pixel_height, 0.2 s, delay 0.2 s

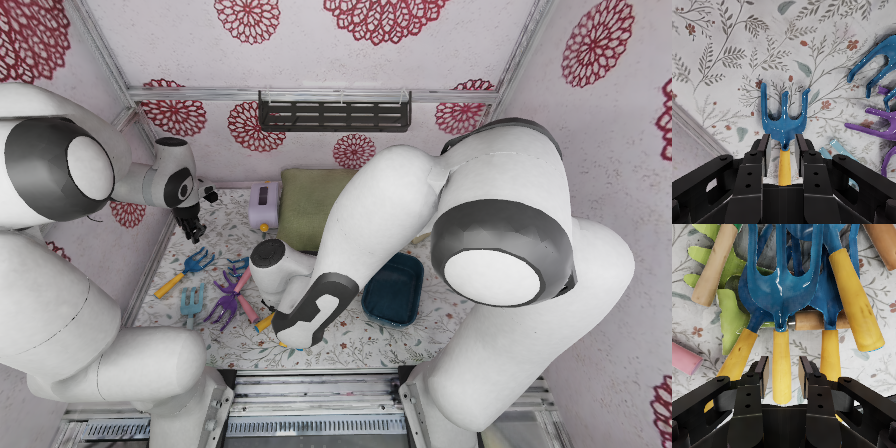R -119 788 308, 1 100 2, 95 -1 -31, 28. L -447 740 546, -17 97 -15, 82 5 -57, 23. Camera 868, 1 78 63, 100 -1 0

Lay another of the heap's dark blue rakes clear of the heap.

R289322041498499502499 L192236129500500500499
